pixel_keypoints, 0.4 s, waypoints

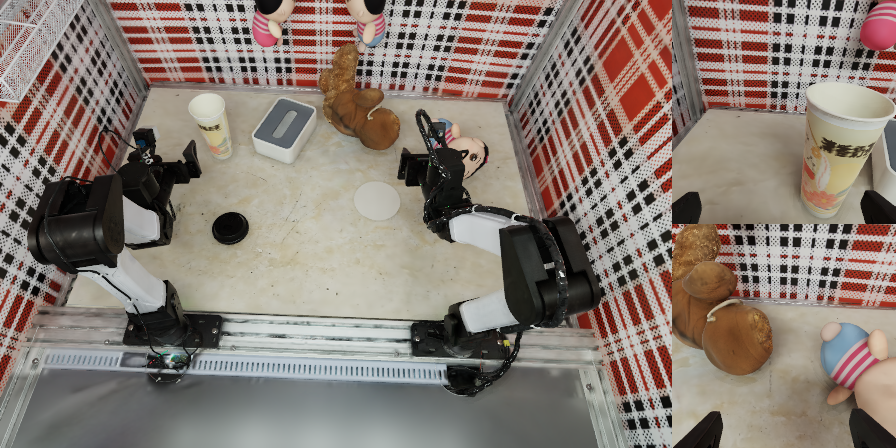R 201 -167 900, -4 -66 75, 100 -3 2, 78. L -383 -182 901, 1 -83 56, 100 -1 -4, 91. Camera 852, 2 -49 -87

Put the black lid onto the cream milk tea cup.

R549440470506427479547407499 L315423536372397530334371555
